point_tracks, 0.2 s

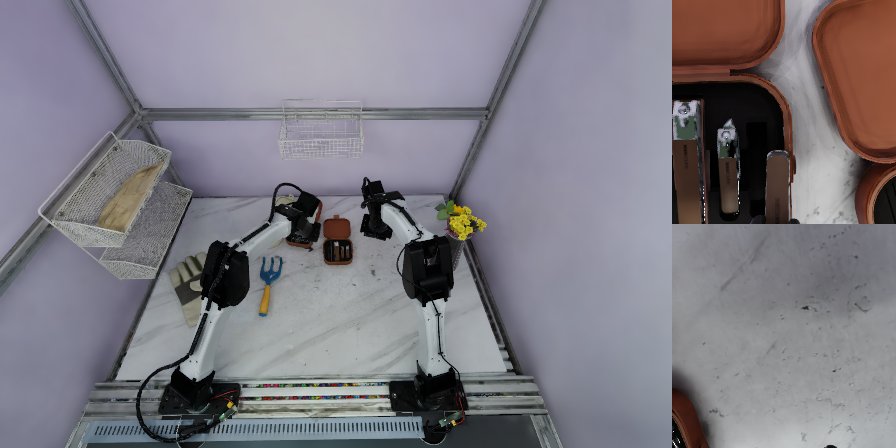R 136 41 1004, 0 41 91, 97 23 -11, 23. L -96 40 1035, 12 24 96, 97 19 -17, 11. Camera 883, 0 -63 -78
0: (378.9, 221.4, 0.895)
1: (368.3, 234.1, 1.007)
2: (380.3, 237.0, 1.002)
10: (302.0, 227.4, 0.920)
11: (313.8, 235.7, 1.033)
12: (305.8, 234.1, 1.038)

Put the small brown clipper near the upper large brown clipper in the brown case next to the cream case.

0: (378.9, 221.3, 0.895)
1: (368.3, 234.1, 1.006)
2: (380.2, 236.9, 1.002)
10: (301.1, 227.4, 0.935)
11: (310.9, 234.0, 1.050)
12: (305.7, 233.0, 1.053)
